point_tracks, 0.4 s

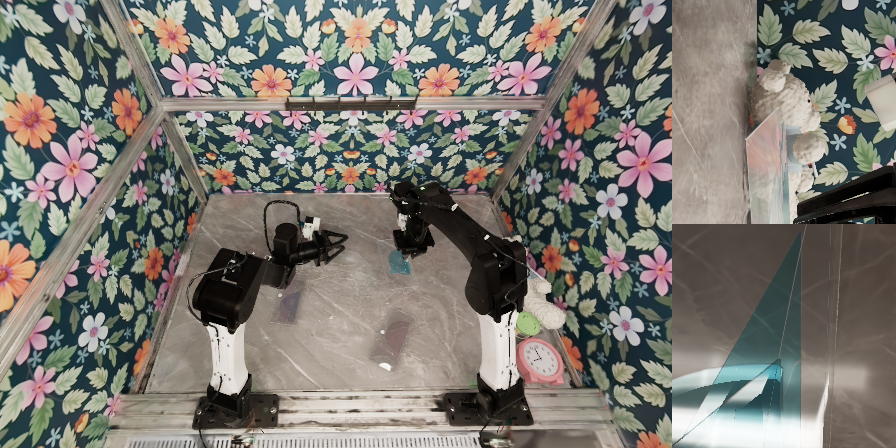R 213 93 908, 3 65 76, 99 -11 6, 21. L 19 57 924, 92 -20 33, 15 -61 -78, 51. Camera 902, -1 -62 -78
0: (415.5, 229.8, 0.817)
1: (401.8, 256.4, 0.907)
2: (415.3, 254.8, 0.910)
10: (304.1, 252.1, 0.884)
11: (344.5, 236.2, 0.897)
12: (340.5, 249.4, 0.952)

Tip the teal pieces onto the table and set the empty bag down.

0: (416.0, 227.9, 0.813)
1: (402.3, 254.0, 0.905)
2: (414.1, 252.7, 0.908)
10: (313.9, 263.6, 0.898)
11: (355.3, 251.8, 0.886)
12: (353.5, 265.0, 0.940)
